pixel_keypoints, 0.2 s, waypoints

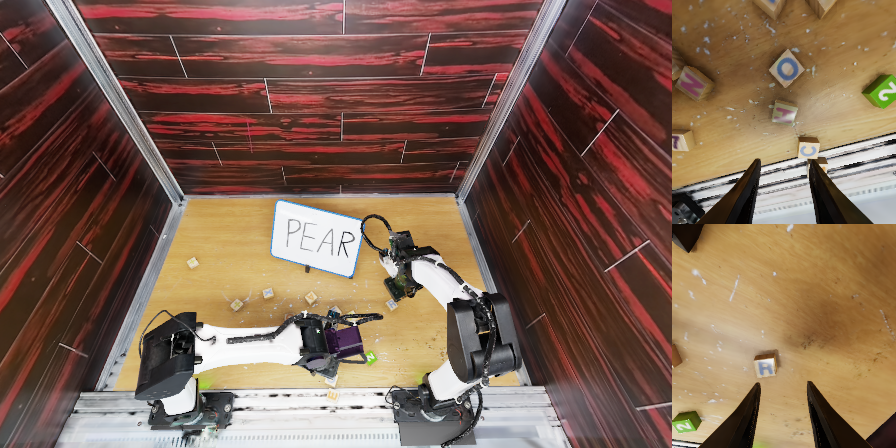R 193 204 905, 2 50 87, 89 -41 22, 47. L -39 359 781, 2 51 86, 94 27 -18, 46. Camera 908, 0 -61 -79

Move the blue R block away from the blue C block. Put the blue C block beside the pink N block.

R568579499553613490568599493 L489702493500724487480711486
